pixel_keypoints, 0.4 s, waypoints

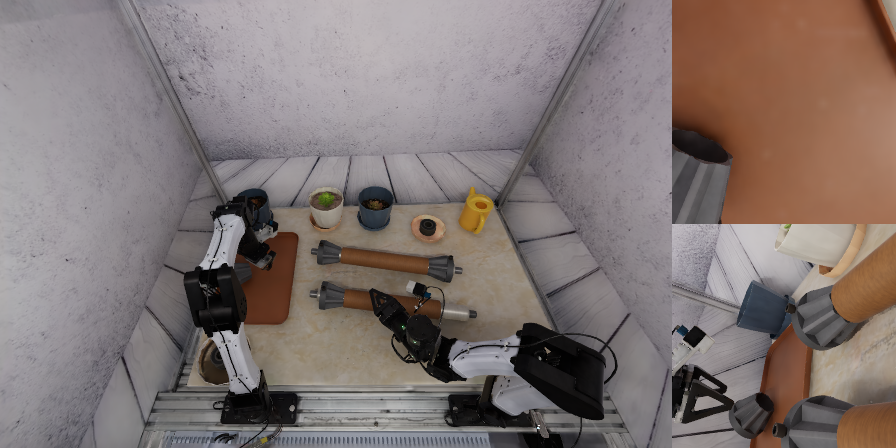R 116 204 823, -51 -54 66, 45 49 75, 44. L -256 118 951, 5 59 81, 84 41 -35, 87. Camera 924, -5 -65 -76

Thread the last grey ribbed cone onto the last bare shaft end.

R566661490544597504547611493 L403522523418574504401538522
